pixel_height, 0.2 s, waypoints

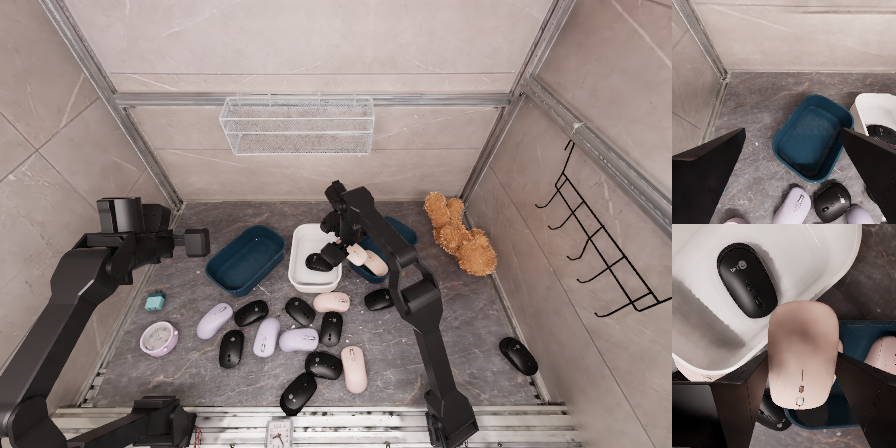R 40 691 488, -1 99 15, 66 -11 74, 51. L -364 520 401, 0 65 76, 100 -1 0, 86. Camera 803, 0 76 65, 100 0 0

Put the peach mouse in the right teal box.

R374237123505502496490 L183236283500500500500
